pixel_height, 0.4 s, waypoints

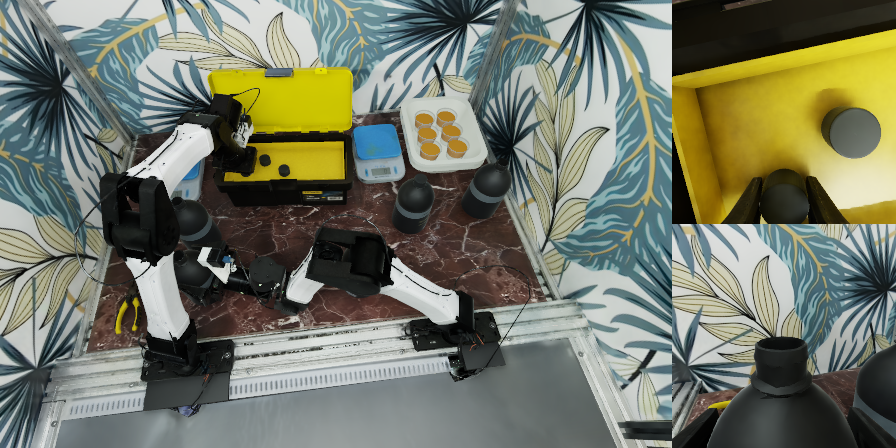R -340 715 320, -96 -20 19, 19 0 98, 87. L -259 734 613, 7 94 35, 98 0 -19, 29. Camera 852, -2 86 51, 100 2 0

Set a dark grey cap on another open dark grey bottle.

R190268133499500499495 L244165133500500500495
